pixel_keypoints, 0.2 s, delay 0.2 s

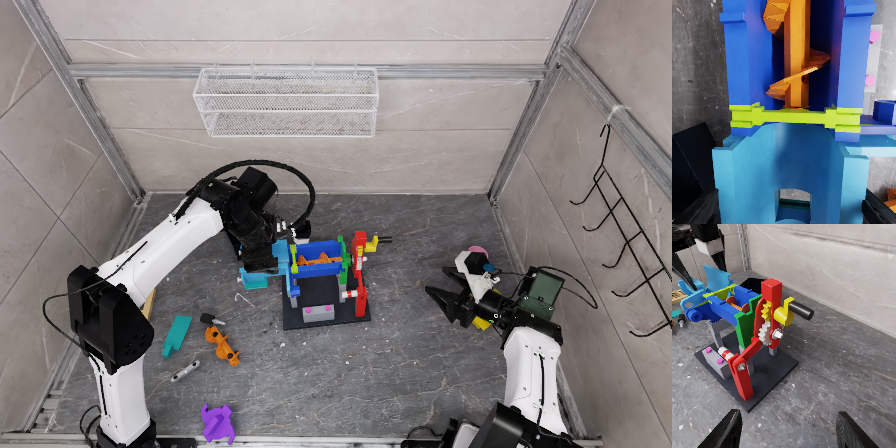R 214 118 759, -71 -34 61, 68 -56 48, 60. L -145 70 841, 24 49 84, 13 84 -52, 77. Camera 873, 0 -65 -76

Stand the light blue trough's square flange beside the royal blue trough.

R660628500592605498615567502 L415511510437565521437533496
